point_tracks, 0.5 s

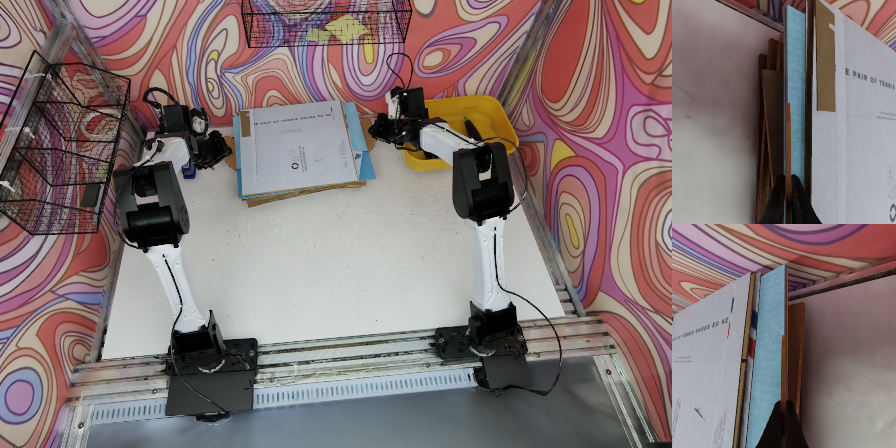R 105 -270 1106, -54 -19 82, 81 15 57, 3. L -303 -203 1071, 36 -15 92, 83 -40 -38, 3. Camera 918, 0 -50 -87
0: (400.7, 129.8, 1.007)
1: (369.5, 129.2, 1.099)
2: (375.5, 131.4, 1.112)
10: (198.0, 150.0, 0.960)
11: (230.5, 149.4, 1.066)
12: (224.6, 153.2, 1.075)

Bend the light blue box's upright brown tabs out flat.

0: (399.5, 136.3, 1.019)
1: (364.2, 135.4, 1.104)
2: (380.1, 141.4, 1.136)
10: (198.8, 153.9, 0.970)
11: (236.4, 149.7, 1.068)
12: (221.4, 159.9, 1.092)
